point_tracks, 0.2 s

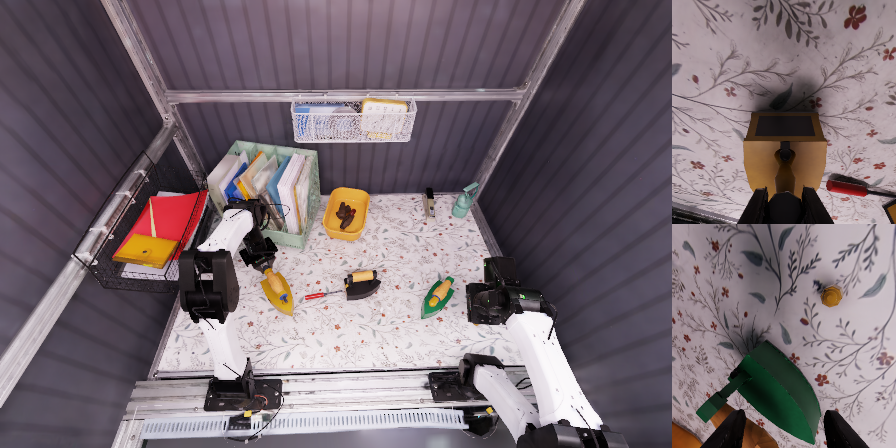R 388 230 784, 9 30 95, -7 95 -30, 46. L -227 142 890, 10 73 67, 82 -44 36, 21. Camera 883, 0 -63 -78
0: (490.2, 303.1, 0.670)
1: (470.8, 292.5, 0.794)
2: (472.7, 316.4, 0.774)
10: (255.0, 242.5, 0.809)
11: (271.6, 264.8, 0.898)
12: (260.2, 271.0, 0.883)

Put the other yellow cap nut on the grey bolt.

0: (500.6, 298.1, 0.710)
1: (482.9, 301.9, 0.826)
2: (481.7, 323.4, 0.791)
10: (255.0, 242.5, 0.809)
11: (270.1, 265.6, 0.896)
12: (261.7, 270.2, 0.885)
